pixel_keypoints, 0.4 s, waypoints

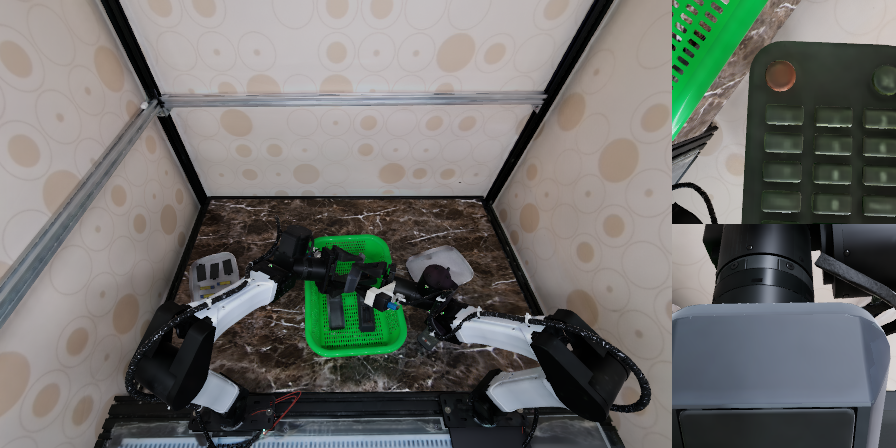R 46 126 733, -95 -26 17, 22 -95 -21, 47. L 46 125 783, 92 13 38, 22 -96 -20, 72. Camera 881, 1 -65 -76

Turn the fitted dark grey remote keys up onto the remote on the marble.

R567602505518586502519574516 L475567504523544504514597506
